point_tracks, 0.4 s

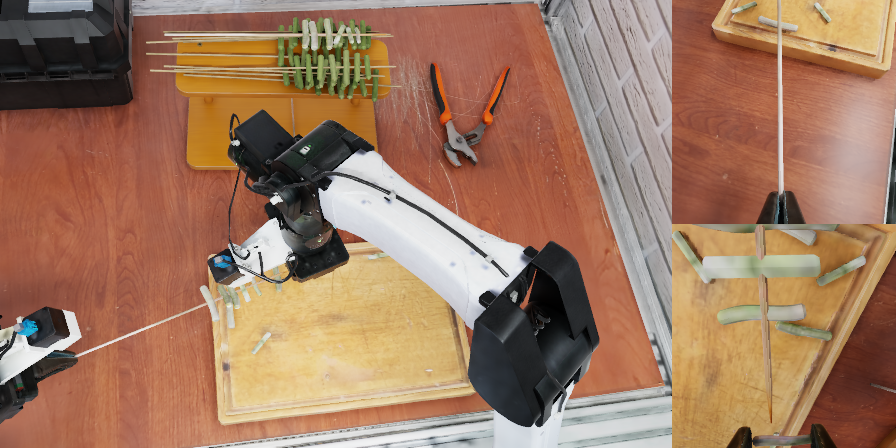R -43 44 812, -10 41 91, -44 -84 33, 30. L -316 158 739, 56 4 83, 42 84 -33, 1. Camera 872, 10 -40 -91
0: (308.1, 219.7, 0.703)
1: (310.9, 275.6, 0.803)
2: (294.4, 241.7, 0.820)
10: (-45.5, 376.3, 0.639)
11: (66.3, 368.5, 0.735)
12: (61.2, 352.0, 0.742)

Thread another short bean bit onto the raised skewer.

0: (307.2, 219.7, 0.703)
1: (309.8, 275.0, 0.804)
2: (294.5, 243.2, 0.820)
10: (-45.5, 376.1, 0.639)
11: (66.2, 367.8, 0.735)
12: (61.4, 352.1, 0.742)
